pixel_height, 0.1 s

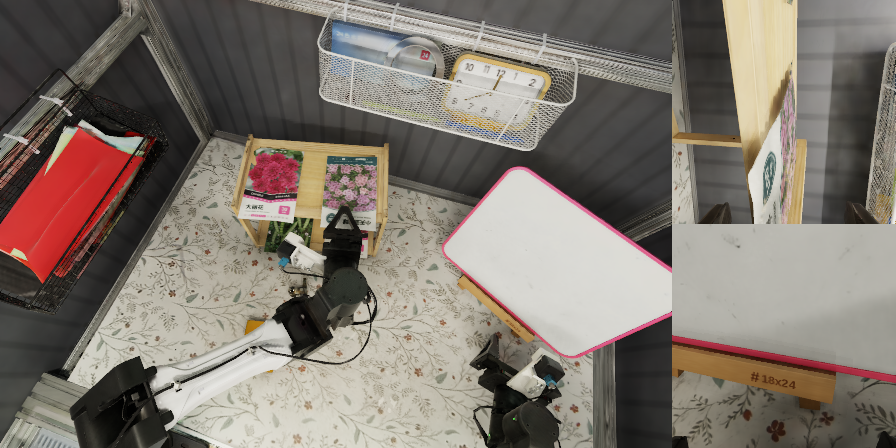R 367 726 43, 45 36 82, 86 8 -51, 90. L 15 580 270, 8 14 99, 3 -99 14, 57. Camera 807, 0 91 42, 100 0 0

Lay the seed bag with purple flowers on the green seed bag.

L344223225499500501499
